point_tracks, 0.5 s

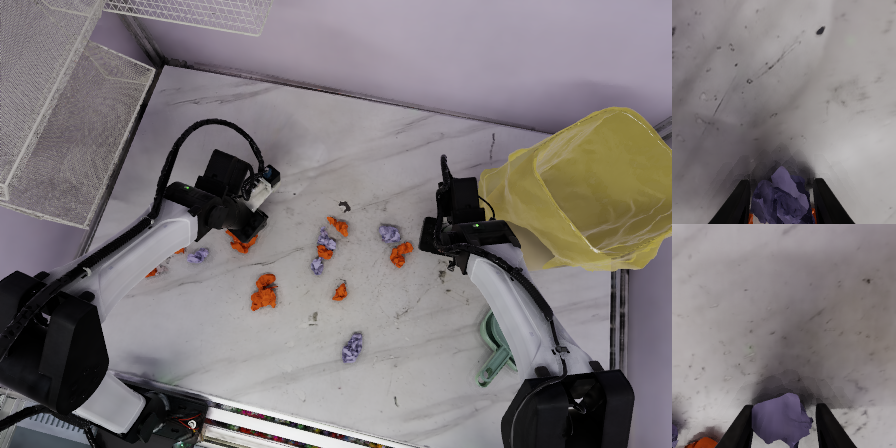R 217 29 770, 6 1 100, 98 20 -6, 42. L -176 -12 783, 18 7 98, 75 64 -18, 39. Camera 770, 0 -26 -97
0: (453.5, 239.0, 0.650)
1: (424.0, 234.5, 0.772)
2: (453.4, 240.5, 0.768)
10: (228.1, 212.8, 0.666)
11: (264.1, 227.3, 0.778)
12: (244.6, 209.7, 0.789)

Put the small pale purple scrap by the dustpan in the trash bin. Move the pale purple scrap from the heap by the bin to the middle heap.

0: (453.5, 239.0, 0.650)
1: (428.5, 235.4, 0.771)
2: (448.8, 239.6, 0.768)
10: (227.3, 212.5, 0.666)
11: (260.2, 224.0, 0.780)
12: (246.9, 212.2, 0.787)
